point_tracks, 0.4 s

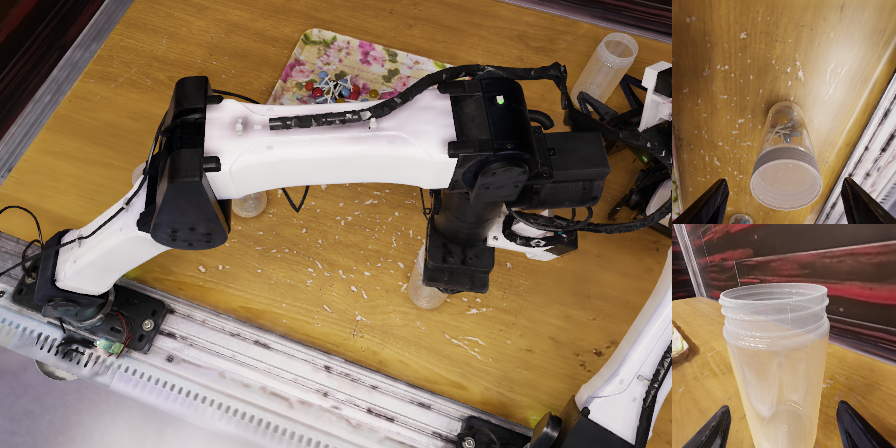R 416 -205 863, -43 -80 41, 90 -37 21, 77. L 132 33 644, 4 43 90, -14 90 -42, 77. Camera 735, 0 -42 -91
0: (657.3, 149.6, 0.814)
1: (580.0, 101.6, 0.853)
2: (630.6, 81.2, 0.873)
10: (468.2, 205.5, 0.536)
11: (448.2, 292.9, 0.624)
12: (452.4, 215.6, 0.664)

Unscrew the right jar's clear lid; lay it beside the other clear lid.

0: (676.8, 150.3, 0.782)
1: (594.6, 101.6, 0.822)
2: (647.5, 79.4, 0.842)
10: (464.9, 209.7, 0.546)
11: (438.9, 294.8, 0.634)
12: (448.0, 220.0, 0.674)
